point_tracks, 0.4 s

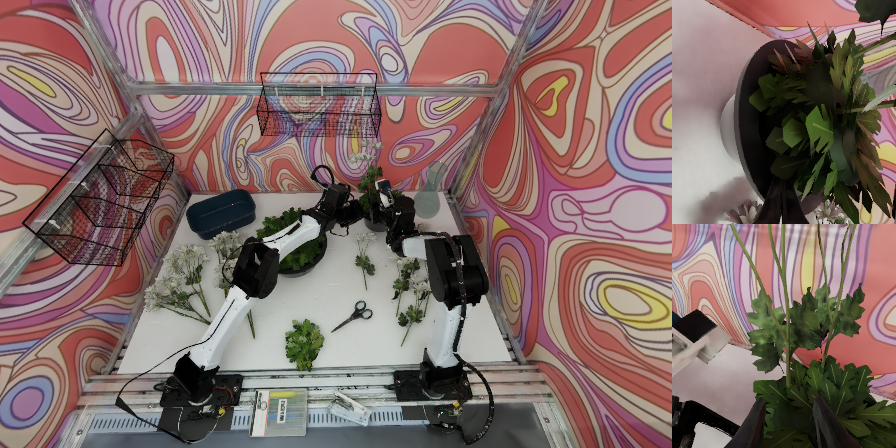R 135 -91 973, -35 -61 71, 93 -34 17, 31. L 100 -42 1021, 69 -9 72, 64 -39 -66, 3. Camera 857, 1 -64 -77
0: (391.9, 218.4, 0.888)
1: (368.3, 200.3, 0.969)
2: (381.5, 195.5, 0.977)
10: (341.1, 214.7, 0.935)
11: (365.6, 211.2, 1.013)
12: (361.2, 213.8, 1.029)

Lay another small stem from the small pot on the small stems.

0: (389.1, 214.5, 0.902)
1: (366.1, 197.0, 0.983)
2: (379.1, 192.3, 0.992)
10: (340.4, 218.7, 0.946)
11: (363.8, 216.9, 1.029)
12: (359.1, 219.6, 1.044)
